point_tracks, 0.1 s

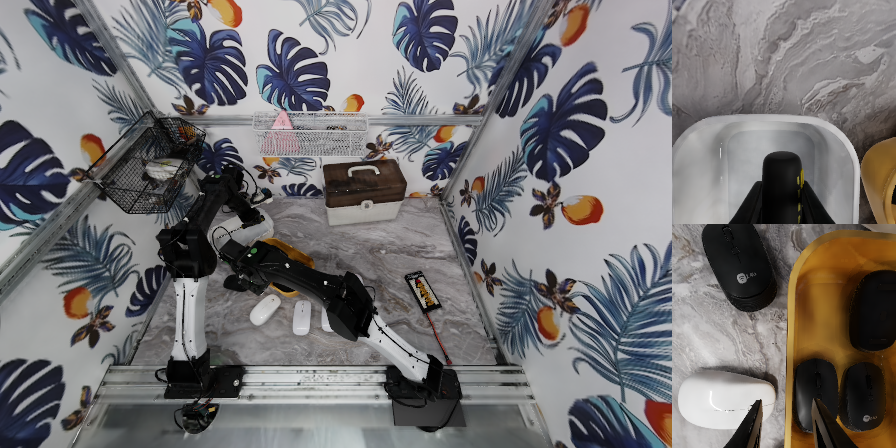R -238 184 751, -19 39 90, 50 -75 43, 35. L -317 -19 915, 24 42 87, 61 64 -48, 28. Camera 796, 0 -63 -78
0: (259.4, 272.8, 0.643)
1: (258.0, 287.3, 0.739)
2: (268.8, 272.9, 0.763)
10: (238.4, 204.2, 0.810)
11: (259.4, 222.9, 0.904)
12: (254.2, 215.5, 0.927)

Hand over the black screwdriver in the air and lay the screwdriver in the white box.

0: (259.4, 272.7, 0.643)
1: (258.1, 287.0, 0.740)
2: (268.7, 272.7, 0.763)
10: (238.3, 204.2, 0.810)
11: (257.9, 220.7, 0.910)
12: (255.7, 217.6, 0.920)
